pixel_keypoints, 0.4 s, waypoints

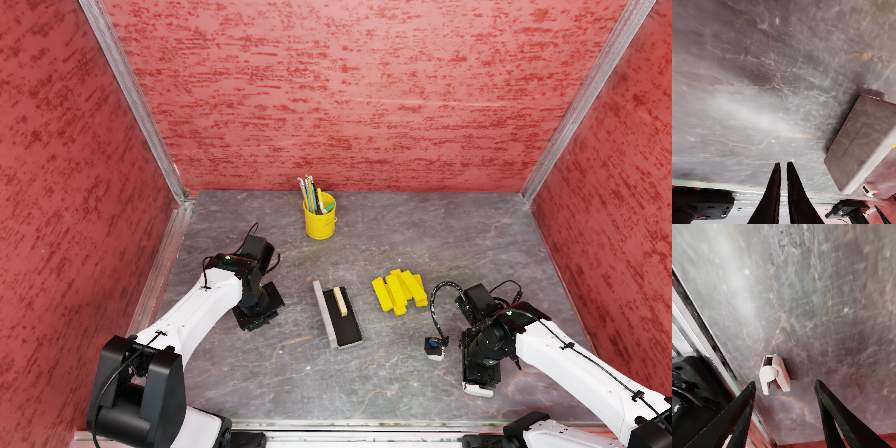R 295 316 802, -2 61 79, 18 -78 60, 57. L -155 219 838, 14 56 81, 85 -49 19, 5. Camera 888, 1 -63 -78

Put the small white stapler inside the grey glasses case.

R664698488649757482640698491 L417611500437638499430645501
